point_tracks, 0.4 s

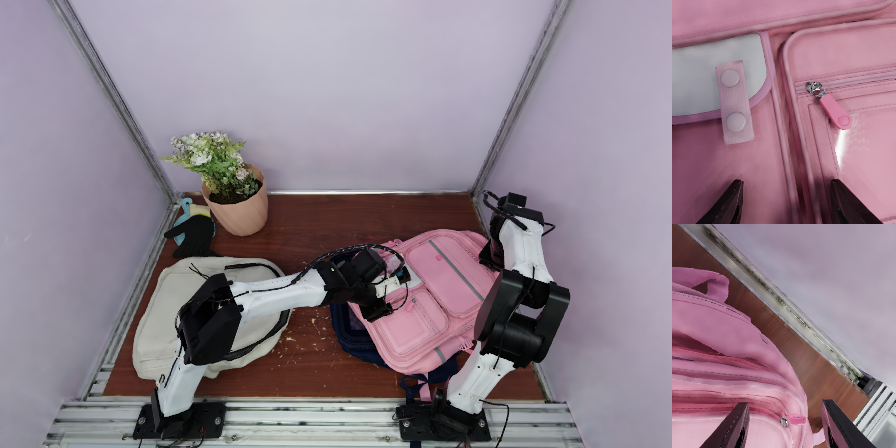R 445 128 834, 40 58 71, 64 37 -67, 48. L 129 203 840, 60 36 71, 28 74 -61, 57. Camera 876, -1 -64 -77
0: (503.8, 248.7, 0.750)
1: (492.6, 266.9, 0.857)
2: (518.4, 279.1, 0.812)
10: (359.7, 291.4, 0.754)
11: (390.1, 314.1, 0.816)
12: (379.4, 288.4, 0.863)

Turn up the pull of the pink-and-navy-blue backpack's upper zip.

0: (504.0, 250.1, 0.743)
1: (500.2, 269.3, 0.844)
2: (513.2, 290.0, 0.793)
10: (356.4, 296.0, 0.766)
11: (383.5, 320.8, 0.829)
12: (373.3, 295.4, 0.877)
